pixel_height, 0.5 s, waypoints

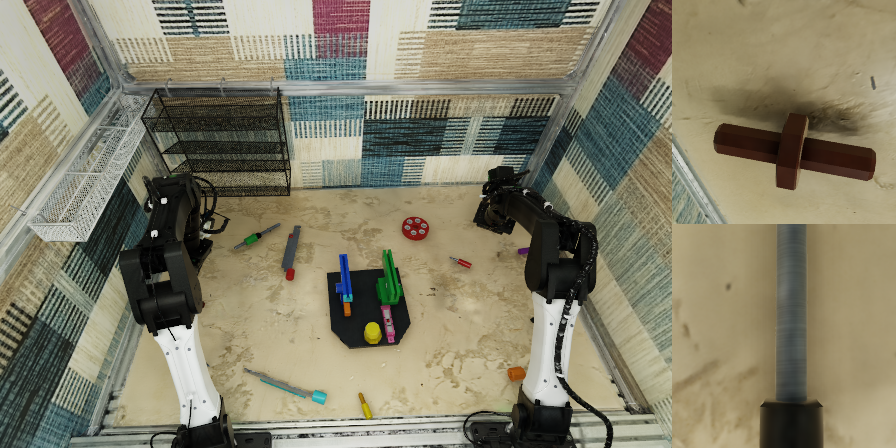R 441 828 707, 22 88 42, 88 0 -47, 19. L -370 750 508, -25 96 -16, 95 20 -24, 46. Camera 872, -1 76 65, 100 1 0

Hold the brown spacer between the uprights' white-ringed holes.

R491225044500500500486 L188284056491504481501
